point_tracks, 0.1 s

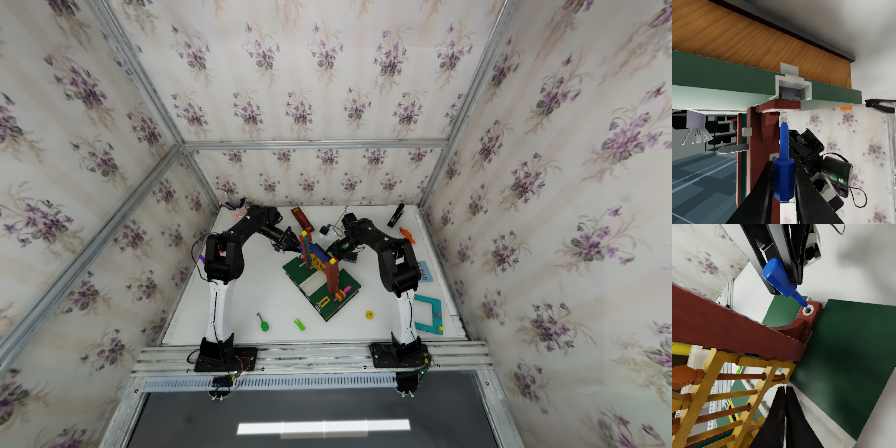R -49 147 895, -79 55 28, 21 -19 96, 0. L -154 104 907, 83 52 20, 32 -73 60, 16. Camera 883, 0 -65 -76
0: (347.3, 244.2, 0.862)
1: (323.6, 259.9, 0.886)
2: (324.8, 258.3, 0.905)
10: (274.6, 234.0, 0.883)
11: (301.5, 245.1, 0.918)
12: (297.9, 251.9, 0.896)

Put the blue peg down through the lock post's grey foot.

0: (347.3, 244.2, 0.862)
1: (323.6, 259.9, 0.886)
2: (324.9, 258.3, 0.905)
10: (275.7, 236.0, 0.895)
11: (301.1, 249.0, 0.924)
12: (299.0, 252.7, 0.912)
